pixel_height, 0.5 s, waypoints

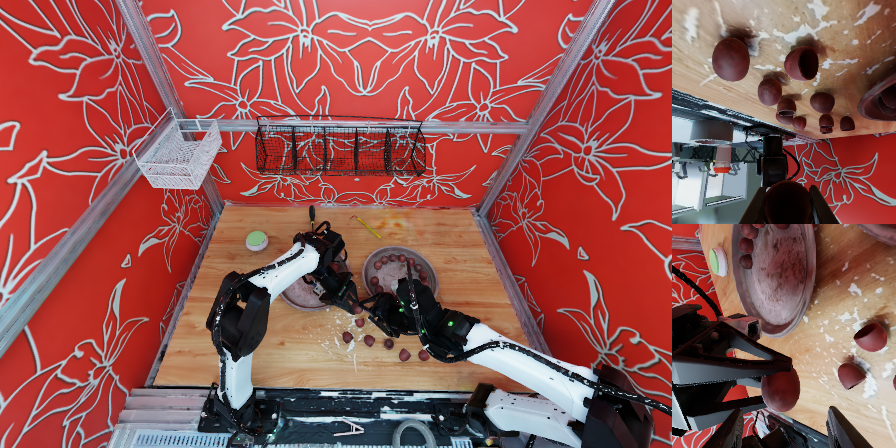R 91 712 316, -67 61 42, 53 79 -31, 51. L 54 734 337, 61 69 -38, 54 -1 84, 29. Camera 861, 0 75 66, 100 -1 0

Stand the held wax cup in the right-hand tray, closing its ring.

R368309154502501501501 L354306128497499499495
